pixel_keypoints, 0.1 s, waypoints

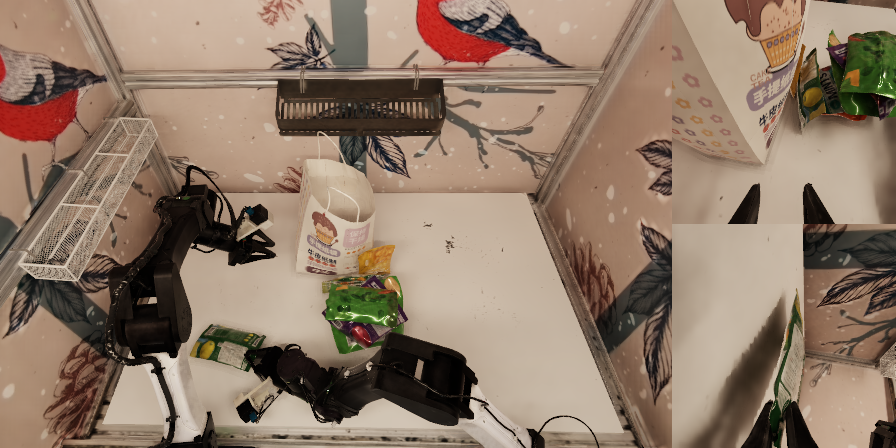R -192 302 884, -82 -16 55, -29 -71 -64, 12. L -157 59 919, 82 27 50, 15 74 -65, 30. Camera 909, -2 -64 -77

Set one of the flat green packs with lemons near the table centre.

R455727495421707505411690494 L389525504439557501438528506
